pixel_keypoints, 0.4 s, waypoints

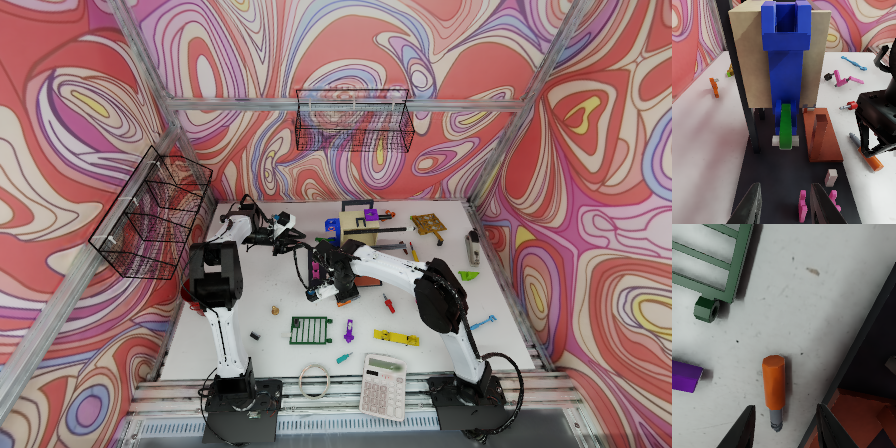R 17 230 893, -5 62 78, -35 -75 57, 38. L -112 54 900, 96 12 27, 8 77 -63, 31. Camera 890, 1 -64 -77

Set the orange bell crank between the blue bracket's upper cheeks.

R508587521511625513502599520 L429518500466536496466513503
